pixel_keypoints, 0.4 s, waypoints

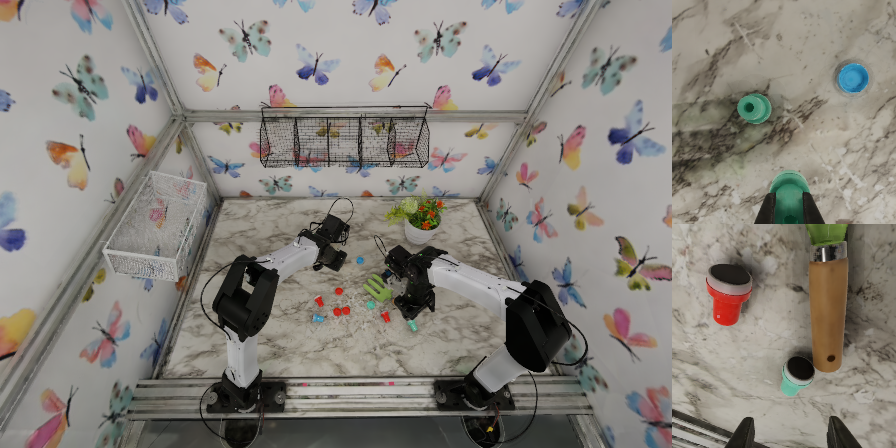R 221 261 834, 6 70 71, 78 -47 41, 40. L -5 122 950, 21 28 94, 85 41 -32, 16. Camera 887, 1 -64 -77

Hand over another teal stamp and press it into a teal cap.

R586606516567640523588632508 L490544500501555503496552497
